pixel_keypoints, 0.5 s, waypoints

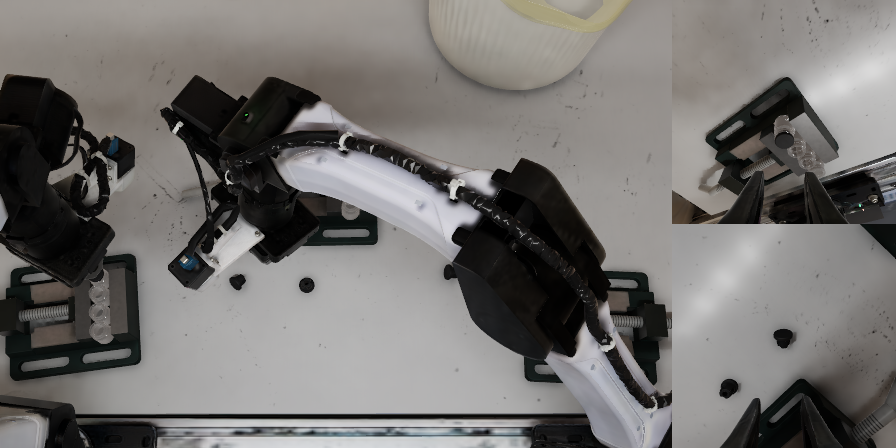R -86 24 855, -16 48 86, -69 -68 24, 28. L -270 38 803, 1 36 93, 87 46 -19, 28. Camera 878, -1 -33 -94

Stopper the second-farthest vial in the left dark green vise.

R416485531427585527395540527 L183446483268522482222520482
